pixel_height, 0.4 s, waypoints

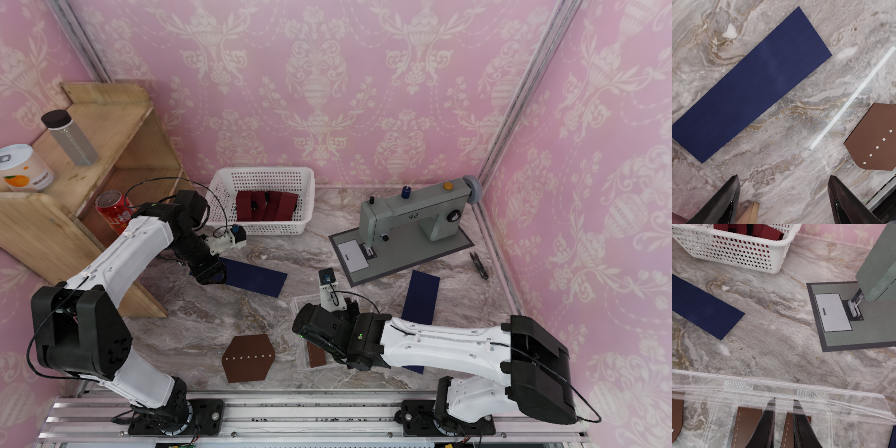R -14 702 336, -17 62 77, 97 -4 25, 14. L -306 712 432, 17 98 10, 57 -1 -82, 65. Camera 867, 0 77 63, 100 0 0

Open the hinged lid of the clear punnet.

R325299157498496503499 L217270155500500500501
